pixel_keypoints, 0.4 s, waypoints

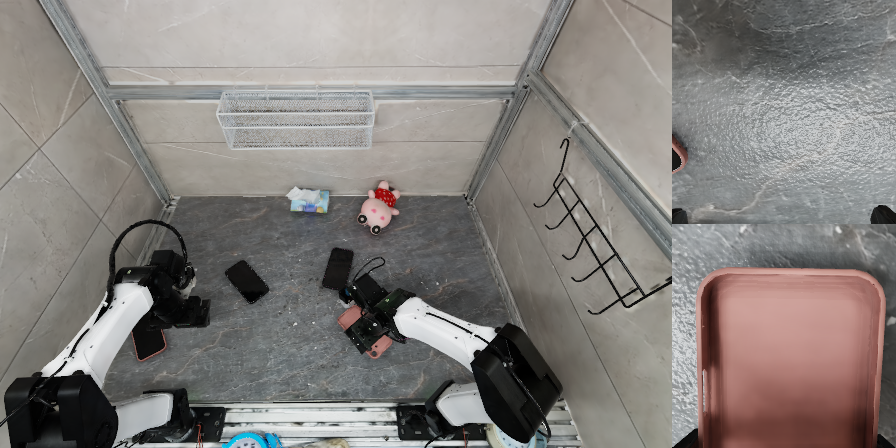R 79 287 855, -16 47 87, 75 -51 42, 74. L -376 251 811, -2 58 81, 100 -4 5, 91. Camera 888, 0 -64 -77

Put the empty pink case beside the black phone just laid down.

R598625522568645537592627515 L334620500377645500329648500
